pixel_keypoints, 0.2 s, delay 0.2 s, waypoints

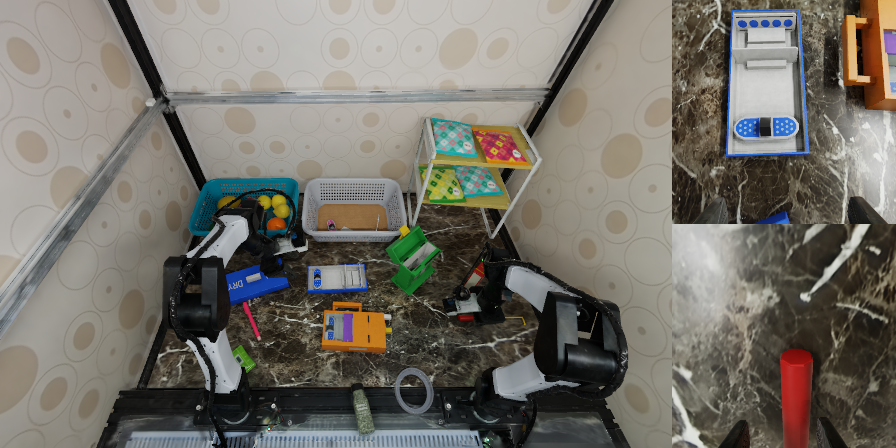R 407 271 872, -1 66 75, -1 -75 66, 39. L -125 119 869, 63 50 59, 1 76 -65, 65. Camera 875, 0 -64 -77

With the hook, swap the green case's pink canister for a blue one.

R653610518641654515633621520 L425533500456582496459541503
